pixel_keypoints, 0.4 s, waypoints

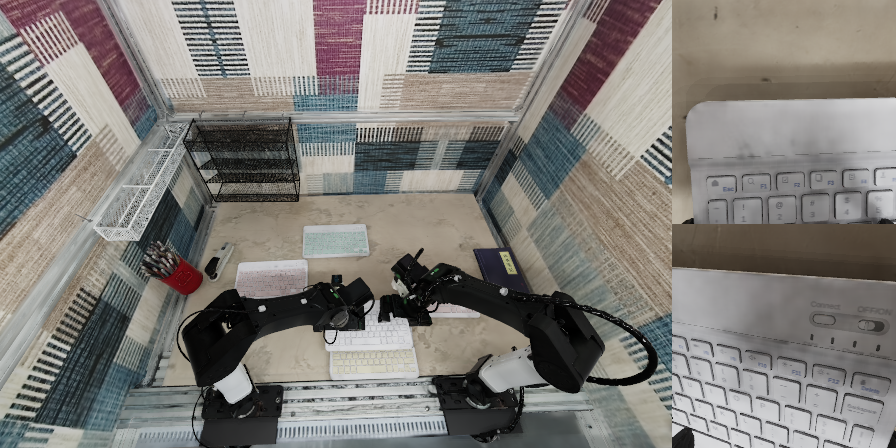R 174 281 825, -30 66 69, 95 19 23, 93. L 14 287 837, 10 44 89, 99 -6 -8, 93. Camera 884, 0 -63 -78

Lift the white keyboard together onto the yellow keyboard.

R584645442540662444574670458 L512668438541670439498674454
